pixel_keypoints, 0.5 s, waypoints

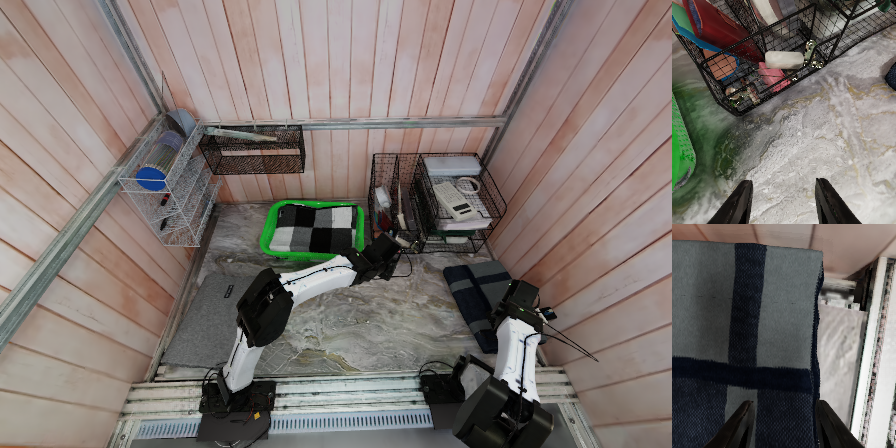R 494 312 788, 47 47 75, 20 77 -61, 42. L 157 121 887, 39 3 92, 84 40 -37, 41. Camera 887, -1 -64 -77

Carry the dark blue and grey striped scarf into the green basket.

R674654500669653496681686493 L540561503559563503539548505
